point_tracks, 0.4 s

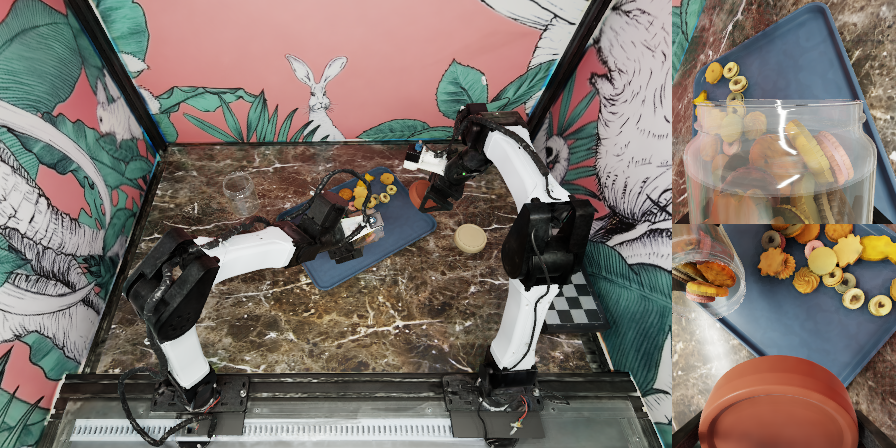R 216 -66 879, -45 45 77, 35 -70 62, 83. L 42 17 908, 51 -8 86, 32 94 -10, 82. Camera 871, -2 -55 -83
0: (464.2, 166.8, 0.786)
1: (423.4, 211.0, 0.847)
2: (432.1, 182.2, 0.910)
10: (327.2, 236.6, 0.805)
11: (360.2, 251.2, 0.903)
12: (346.6, 211.4, 0.913)

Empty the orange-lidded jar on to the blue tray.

0: (468.8, 164.1, 0.830)
1: (436.7, 202.8, 0.909)
2: (445.3, 187.9, 0.946)
10: (343.1, 231.2, 0.824)
11: (362.2, 232.1, 0.937)
12: (355.0, 208.7, 0.931)
